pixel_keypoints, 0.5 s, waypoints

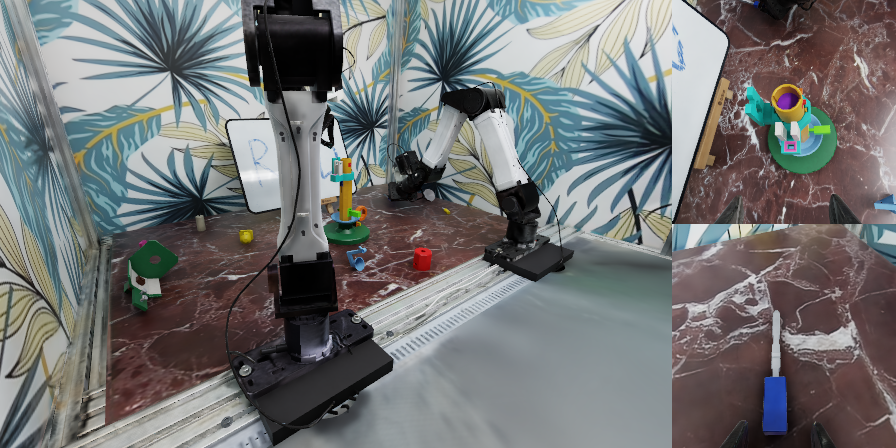R 229 -106 1168, -17 19 97, 98 -7 19, 34. L -31 -196 703, 41 44 80, 71 39 -58, 46. Camera 349, 0 -93 -36

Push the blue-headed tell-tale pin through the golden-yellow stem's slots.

R569447508552463507562461506 L461317500498381497477371503
